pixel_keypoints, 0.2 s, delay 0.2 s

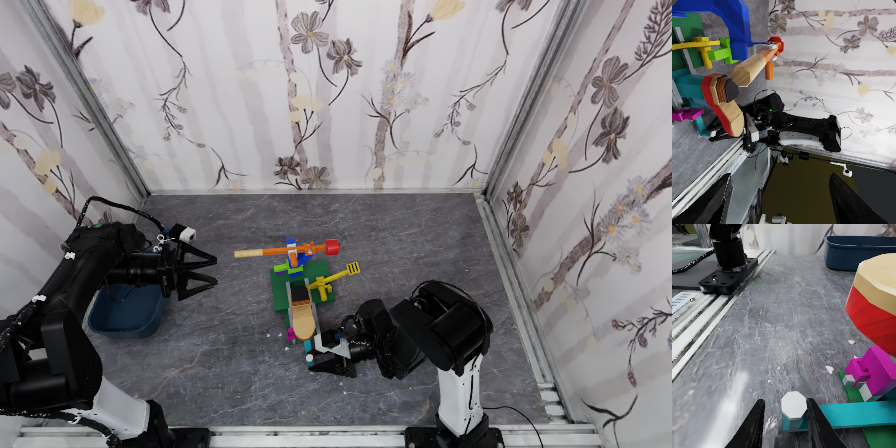R -51 319 858, -94 31 16, -14 -76 63, 28. L -255 98 745, 97 6 24, 22 -67 -71, 69. Camera 903, 0 -64 -77

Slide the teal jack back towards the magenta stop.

R528687493480724491477689496 L311569500374551497375591503
